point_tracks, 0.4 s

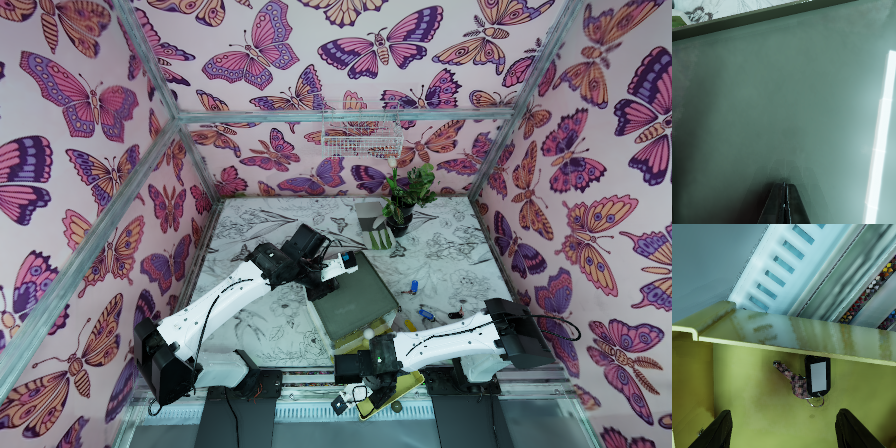R 86 427 732, -4 67 74, -59 -62 52, 66. L -3 167 744, 58 41 71, 23 75 -62, 0. Camera 902, -1 -64 -77
0: (375.2, 373.0, 0.643)
1: (379.4, 400.5, 0.709)
2: (358.4, 370.5, 0.754)
10: (305.8, 273.3, 0.659)
11: (335.7, 289.2, 0.738)
12: (334.0, 282.6, 0.750)

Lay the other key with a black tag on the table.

0: (365.5, 370.8, 0.672)
1: (372.5, 399.3, 0.736)
2: (349.5, 367.1, 0.787)
10: (306.5, 273.6, 0.661)
11: (335.7, 289.8, 0.740)
12: (334.0, 283.2, 0.753)
